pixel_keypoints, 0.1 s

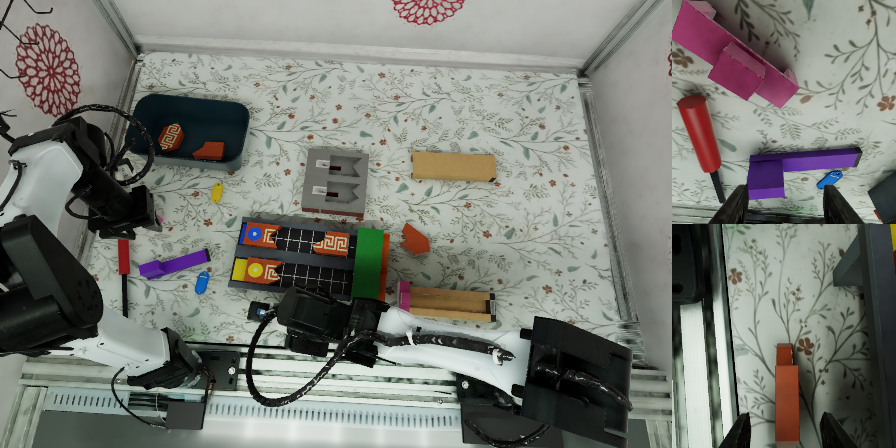R -80 186 729, -52 21 83, 16 -93 33, 46. L -371 12 750, 9 47 88, 96 -28 5, 48. Camera 800, 2 -33 -94

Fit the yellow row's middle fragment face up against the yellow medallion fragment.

R488649509455673511461625508 L290446483348492479312513481
